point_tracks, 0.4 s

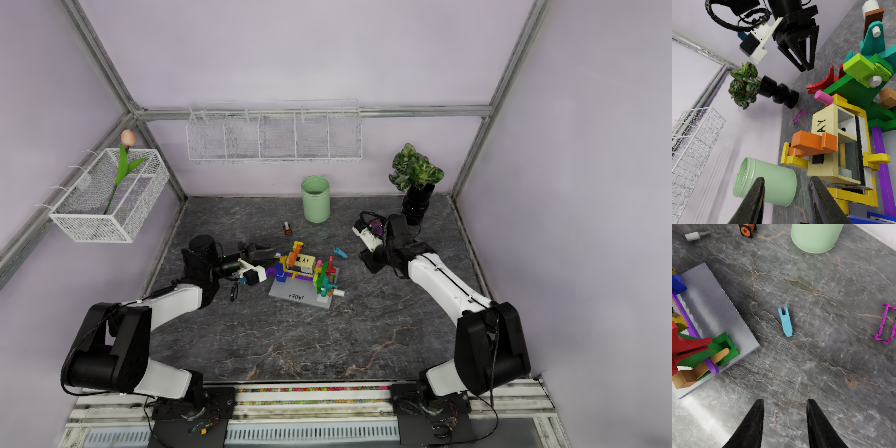R 91 92 872, -41 9 91, 75 -53 39, 33. L -177 88 814, 92 -21 33, 8 93 37, 30. Camera 878, 0 -63 -77
0: (388.5, 254.6, 0.763)
1: (359.5, 259.3, 0.862)
2: (372.0, 249.3, 0.883)
10: (229.6, 265.6, 0.774)
11: (275.0, 262.5, 0.823)
12: (272.2, 246.9, 0.805)

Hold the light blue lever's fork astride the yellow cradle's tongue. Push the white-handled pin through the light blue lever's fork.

0: (374.0, 245.1, 0.814)
1: (350.8, 256.7, 0.912)
2: (361.4, 246.3, 0.934)
10: (229.4, 266.2, 0.772)
11: (273.9, 260.3, 0.831)
12: (269.8, 244.3, 0.820)
